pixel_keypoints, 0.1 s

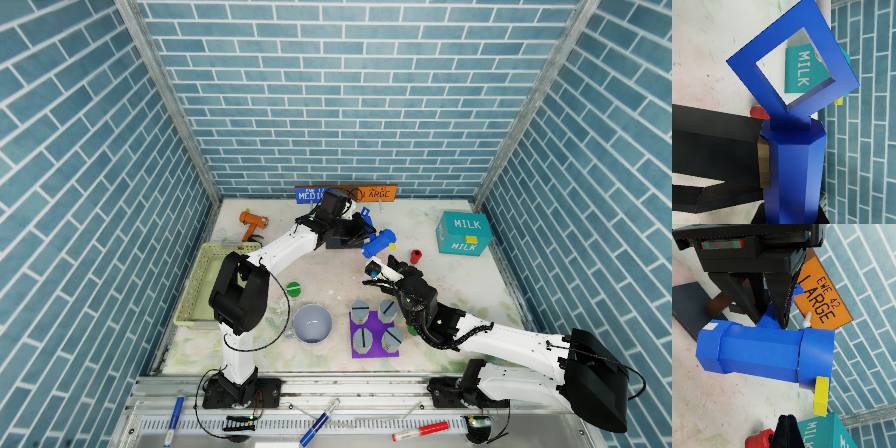R 157 98 779, -16 -63 76, 56 -69 -46, 0. L 108 26 862, 79 12 60, 57 -50 -65, 23. Camera 883, 1 -64 -77

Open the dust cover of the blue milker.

R569591515551545514556538514 L504506500537510509532515492
